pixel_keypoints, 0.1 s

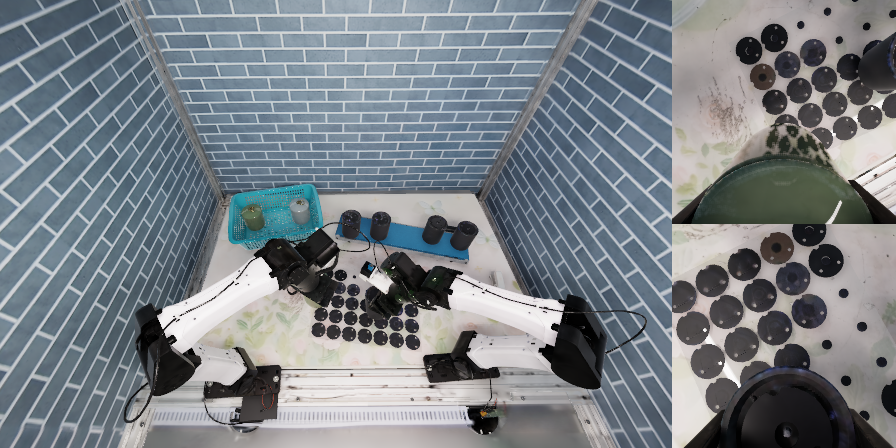R 126 218 812, -42 35 84, 55 -64 54, 69. L -55 170 740, 16 39 91, 85 41 -33, 78. Camera 883, -1 -63 -78

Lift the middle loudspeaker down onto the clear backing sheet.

R565598497532616502545586493 L468579500493605503467582498
